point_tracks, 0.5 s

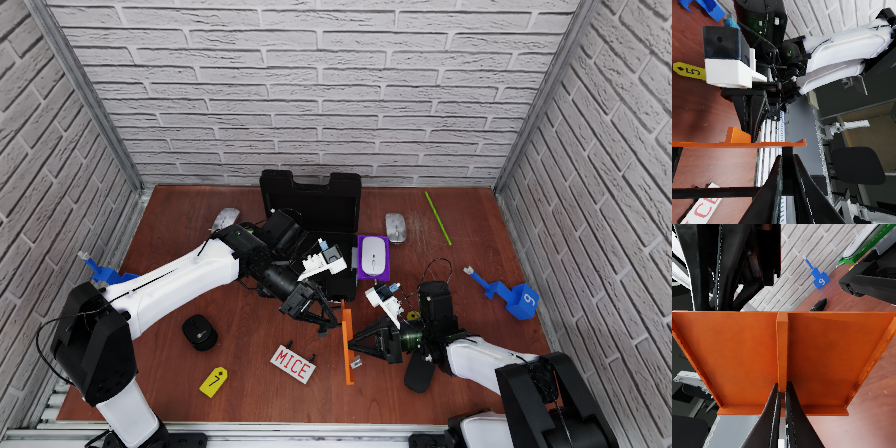R 36 241 759, -99 14 1, 0 -6 100, 6. L -11 178 697, 78 63 1, 0 1 -100, 12. Camera 881, 2 -63 -77
0: (412.6, 335.1, 0.758)
1: (353.9, 345.9, 0.746)
2: (353.3, 341.0, 0.772)
10: (279.5, 279.7, 0.697)
11: (329.9, 322.7, 0.681)
12: (330.2, 318.0, 0.713)

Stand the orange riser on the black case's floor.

0: (412.9, 334.9, 0.758)
1: (354.2, 345.5, 0.748)
2: (353.7, 341.8, 0.768)
10: (278.2, 279.2, 0.696)
11: (328.4, 323.3, 0.674)
12: (328.8, 316.9, 0.720)
